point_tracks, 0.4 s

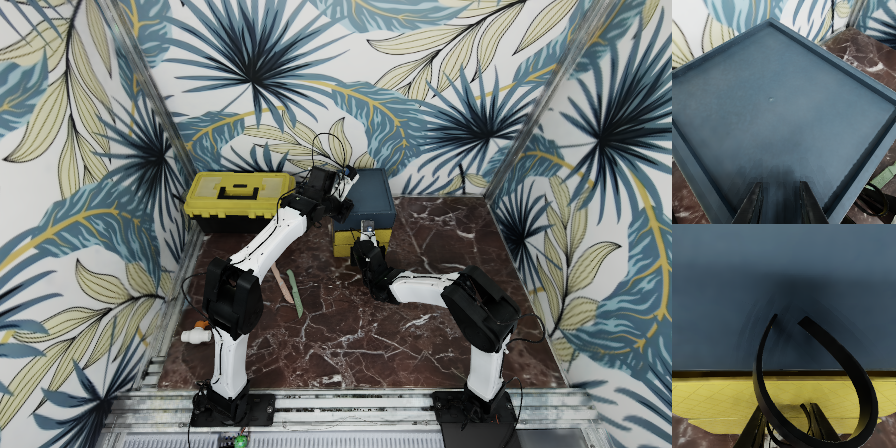R 88 52 955, -6 -50 86, 100 -5 4, 30. L 33 -59 896, 50 -9 86, 76 52 -39, 26. Camera 902, 1 -62 -78
0: (369.6, 263.7, 0.851)
1: (356.0, 240.8, 0.954)
2: (371.6, 240.0, 0.956)
10: (325.7, 205.4, 0.793)
11: (353.2, 207.9, 0.887)
12: (341.3, 200.3, 0.905)

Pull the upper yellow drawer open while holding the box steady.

0: (371.8, 277.4, 0.825)
1: (358.9, 252.2, 0.927)
2: (372.3, 251.6, 0.929)
10: (324.9, 209.4, 0.803)
11: (351.5, 213.5, 0.899)
12: (339.6, 205.9, 0.918)
